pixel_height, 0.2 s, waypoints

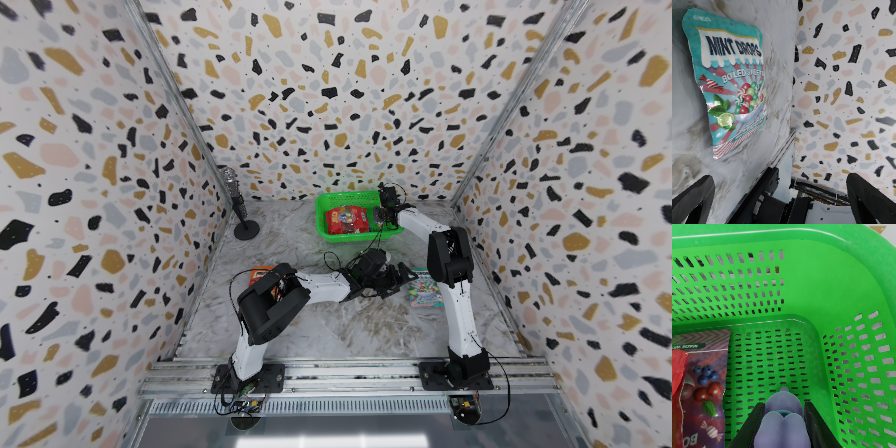R 222 725 665, 1 75 66, 100 0 -2, 26. L 242 667 305, 91 40 10, 40 -91 5, 94. Camera 791, 1 77 64, 100 -2 0

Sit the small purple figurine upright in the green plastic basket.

R381215066500500500495 L402282135498500502501
